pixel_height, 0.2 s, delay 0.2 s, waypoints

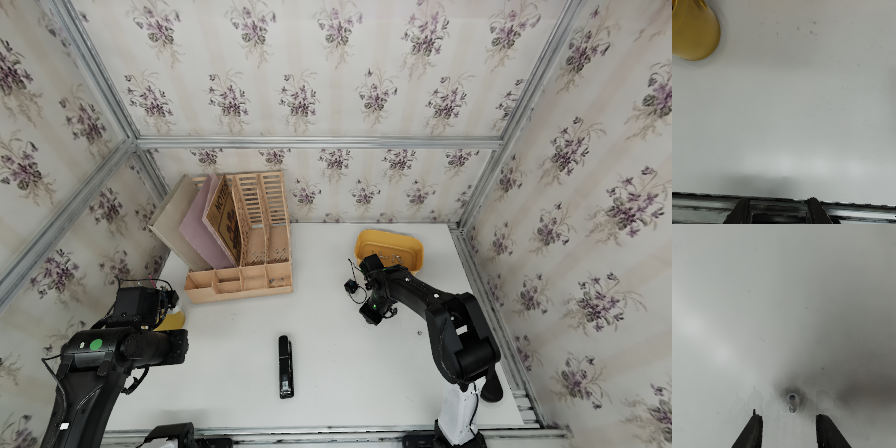R 128 852 400, -7 100 5, 63 1 78, 28. L -345 672 238, -4 94 33, 100 1 9, 28. Camera 883, 1 73 68, 100 -2 0

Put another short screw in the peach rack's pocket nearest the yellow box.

R371318013501501500495 L177349210499499500499
